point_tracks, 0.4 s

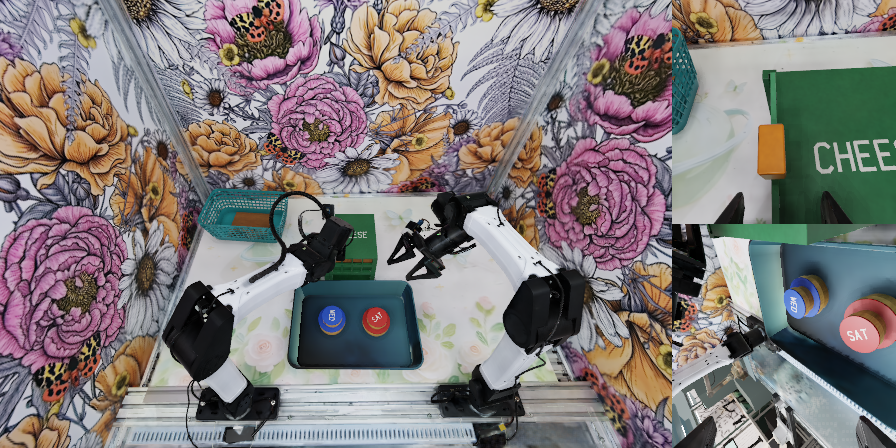R 165 112 749, -74 58 35, 67 56 50, 82. L -22 45 866, 5 -21 98, 100 6 -3, 46. Camera 886, -2 -64 -77
0: (442.5, 242.1, 0.707)
1: (389.8, 258.3, 0.724)
2: (412.3, 277.8, 0.775)
10: (325.3, 252.1, 0.749)
11: (339.8, 240.2, 0.865)
12: (317.5, 238.8, 0.867)

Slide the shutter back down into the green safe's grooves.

0: (442.4, 242.1, 0.707)
1: (389.7, 258.4, 0.724)
2: (412.3, 277.8, 0.775)
10: (306.8, 247.0, 0.712)
11: (324.4, 232.8, 0.828)
12: (299.4, 232.5, 0.829)
